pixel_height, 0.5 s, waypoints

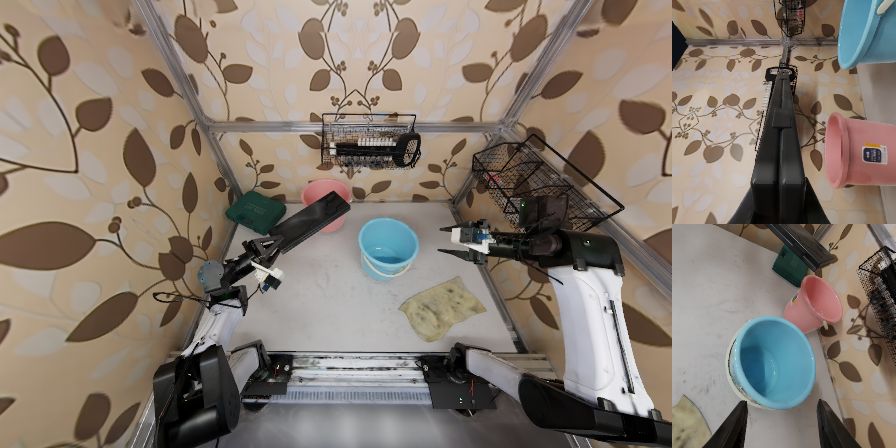R 281 437 301, -72 52 46, 17 -52 84, 47. L -165 502 342, 80 -13 59, 10 99 7, 23. Camera 798, 0 78 63, 100 0 0

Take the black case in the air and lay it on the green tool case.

R463245318555506493499 L244239234495448500477
